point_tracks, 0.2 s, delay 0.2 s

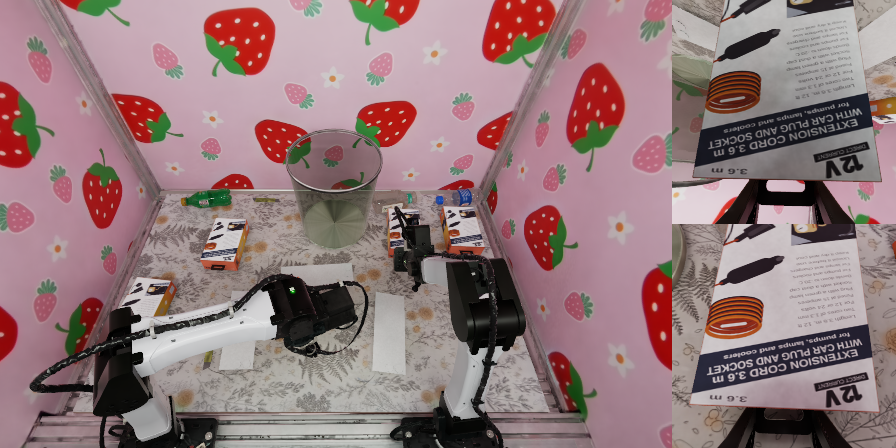R 212 99 1024, 1 -1 100, 100 2 -1, 38. L -116 153 743, -29 -12 95, -86 47 -21, 38. Camera 885, 0 -63 -77
0: (415.5, 261.6, 0.904)
1: (396.9, 256.7, 1.025)
2: (416.4, 257.1, 1.024)
10: (292.3, 314.8, 0.629)
11: (270.8, 301.4, 0.737)
12: (294.5, 287.6, 0.749)

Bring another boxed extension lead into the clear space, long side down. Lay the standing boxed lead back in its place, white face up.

0: (415.5, 261.6, 0.904)
1: (399.1, 256.7, 1.024)
2: (414.4, 257.0, 1.024)
10: (255.3, 281.8, 0.637)
11: (252.1, 282.2, 0.753)
12: (262.2, 263.8, 0.757)
